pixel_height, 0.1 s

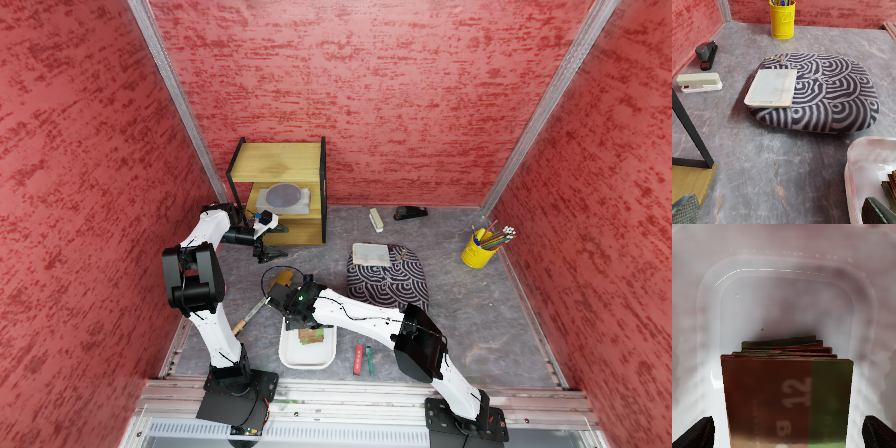R -80 799 311, -2 96 27, 100 0 7, 79. L -166 678 508, 93 36 9, 9 1 -100, 87. Camera 883, 0 76 65, 100 1 0

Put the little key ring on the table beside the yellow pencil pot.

R312317096500500500496 L284242205500500500501
